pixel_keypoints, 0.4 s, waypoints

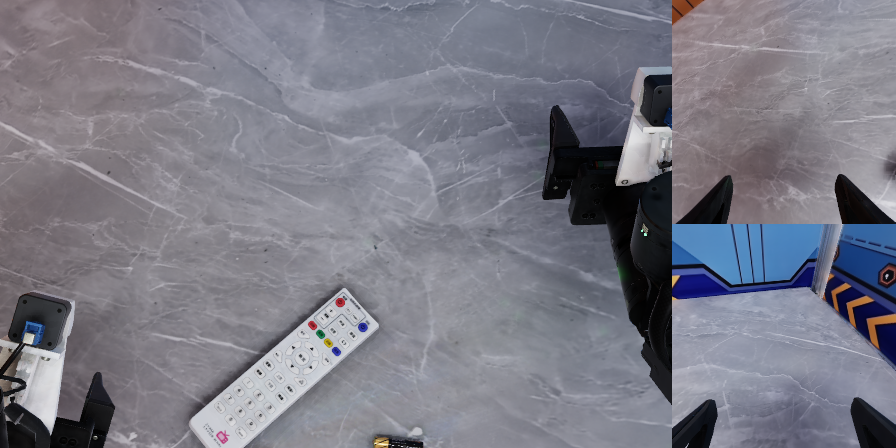R 245 -90 736, 0 -79 61, 100 -4 -4, 93. L -227 118 655, -5 -40 91, 95 26 17, 76. Camera 768, 0 -32 -95

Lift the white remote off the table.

R811510500 L256829465374819464282695504
